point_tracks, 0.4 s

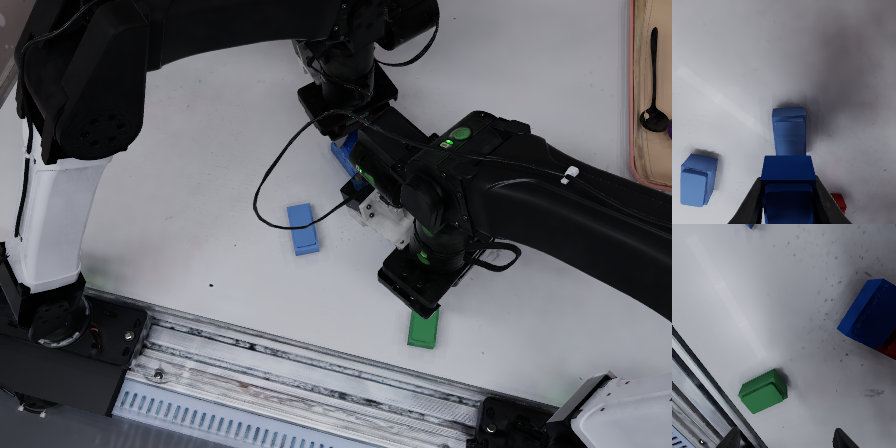R 107 63 661, 5 44 90, 67 -68 29, 64. L 17 -119 759, 3 40 91, 87 -46 17, 31. Camera 720, -1 -41 -91
0: (442.7, 234.9, 0.553)
1: (406.9, 306.0, 0.649)
2: (453.0, 253.6, 0.674)
10: (347.6, 73.4, 0.649)
11: (365.8, 124.0, 0.763)
12: (331.9, 141.1, 0.755)

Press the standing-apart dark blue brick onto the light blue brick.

0: (448.6, 256.0, 0.539)
1: (420.4, 331.4, 0.631)
2: (442.6, 262.8, 0.664)
10: (357.0, 86.9, 0.661)
11: (369.8, 135.8, 0.774)
12: (346.5, 149.2, 0.767)
